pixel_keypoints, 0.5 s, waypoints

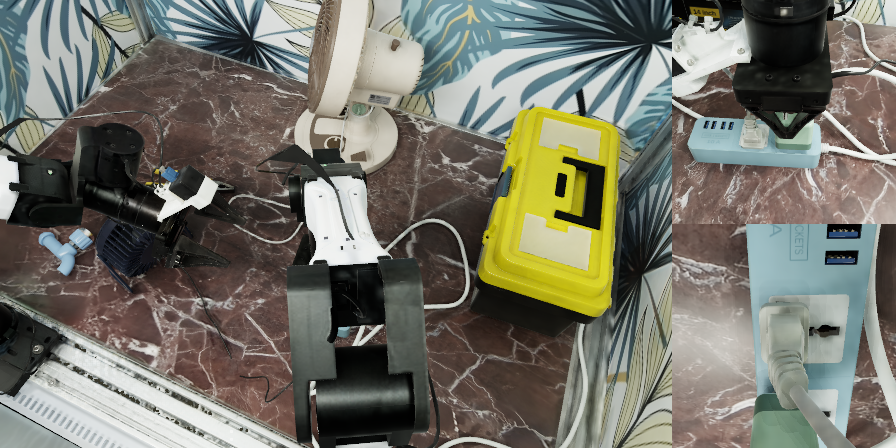R -4 100 739, 1 58 81, 97 20 -16, 25. L -151 23 680, 90 38 21, -21 80 -56, 66. Camera 750, 0 -56 -83

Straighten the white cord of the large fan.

R496532491490595489503599494 L311475500383564498403486502
